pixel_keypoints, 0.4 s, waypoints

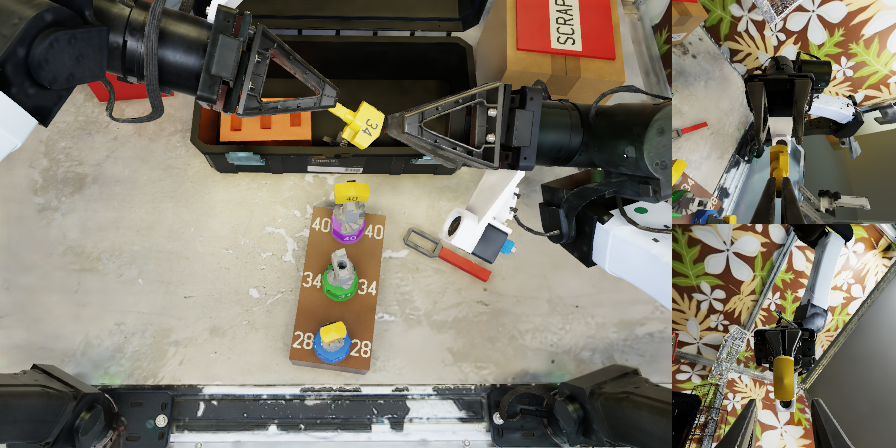R 61 -84 423, -98 -2 -20, 20 16 -97, 35. L -12 -102 404, 95 23 23, 19 17 -97, 5. Camera 721, 2 -35 -94

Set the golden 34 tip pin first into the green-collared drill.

R696370512558356517580354508 L334241508488309514484313502
